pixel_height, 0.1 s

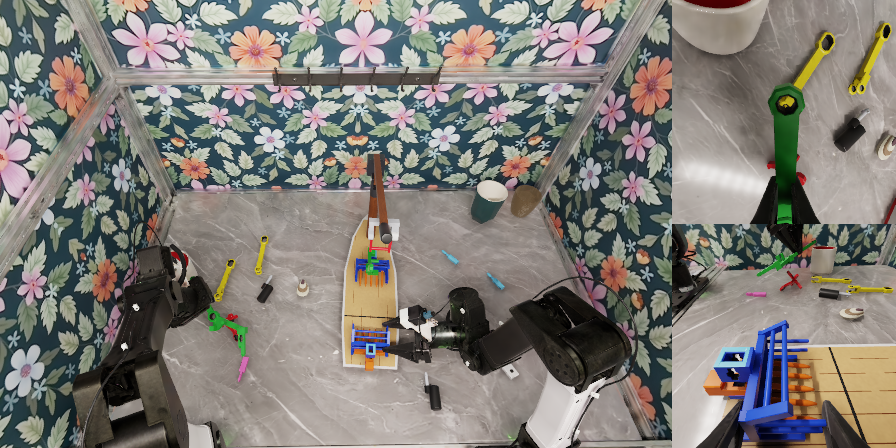R 118 841 354, -96 26 6, 6 1 100, 55. L -301 806 422, 12 88 45, 82 -34 45, 11. Camera 900, 0 78 63, 100 0 0

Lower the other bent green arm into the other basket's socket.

R389337059500500500489 L218290118520511490489
